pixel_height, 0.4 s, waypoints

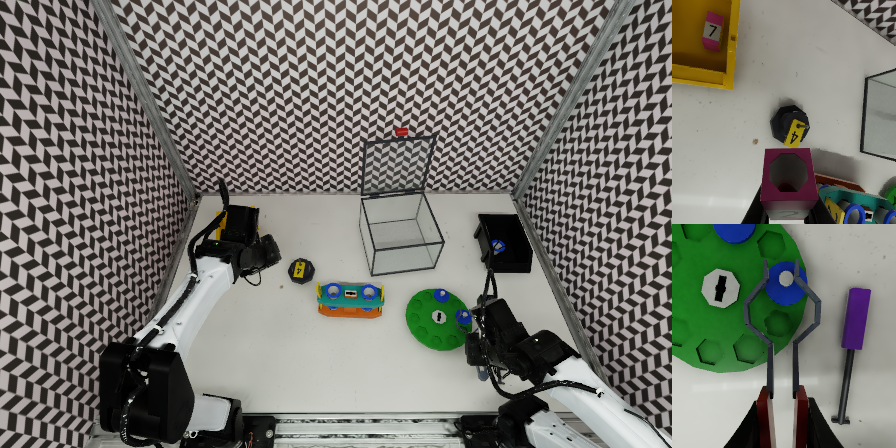R 321 802 282, 2 92 40, 100 0 -5, 27. L -174 707 477, 16 82 55, 90 -35 26, 23. Camera 886, -1 77 63, 100 1 0

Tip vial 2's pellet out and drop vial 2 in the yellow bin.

R477347083500501499500 L288279169466492496494
